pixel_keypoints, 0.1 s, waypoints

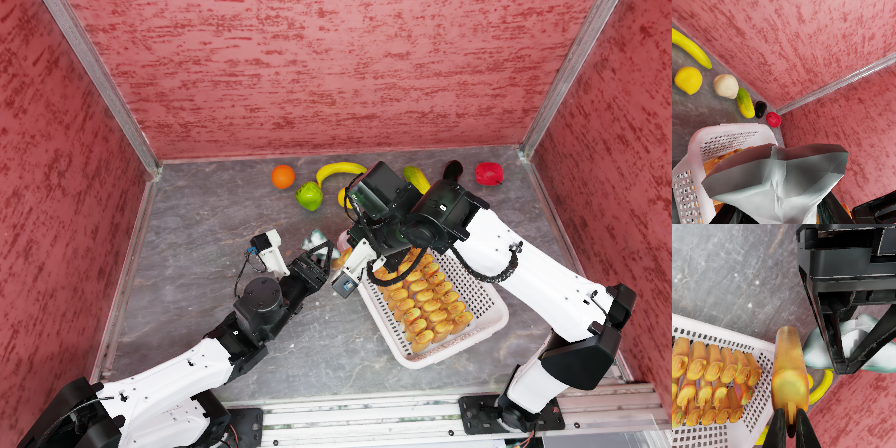R 43 48 715, -37 26 89, -73 -68 -11, 5. L -27 51 761, 52 -67 52, 42 -33 -85, 41. Camera 890, -2 -56 -83

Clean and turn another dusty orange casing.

R565511463530537467522526466 L451610506492535514482546502
